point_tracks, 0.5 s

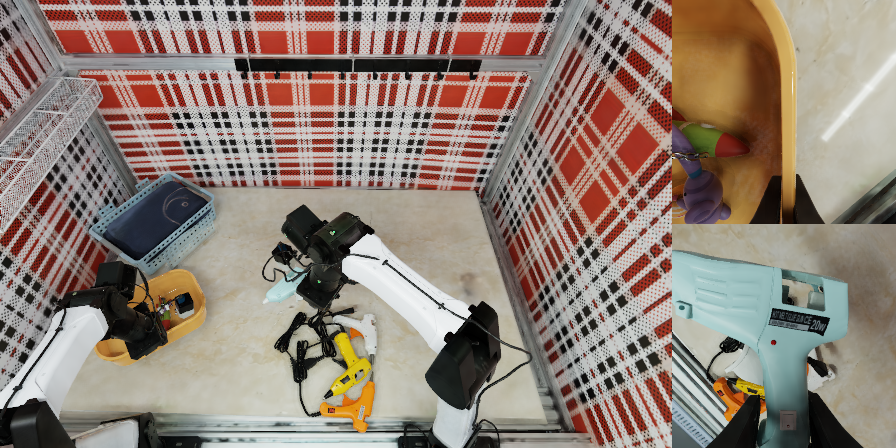R -35 150 773, -16 53 83, 54 -66 53, 34. L -391 257 828, 11 49 86, 57 68 -46, 5. Camera 894, 1 -64 -77
0: (327.1, 271.6, 0.673)
1: (311.7, 306.1, 0.759)
2: (326.1, 286.5, 0.787)
10: (129.0, 325.3, 0.725)
11: (162.9, 343.9, 0.822)
12: (159.0, 334.6, 0.834)

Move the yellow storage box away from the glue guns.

0: (357.9, 253.8, 0.688)
1: (341.1, 277.7, 0.789)
2: (346.6, 271.1, 0.798)
10: (108.0, 337.0, 0.712)
11: (145.2, 350.6, 0.814)
12: (141.6, 343.3, 0.822)
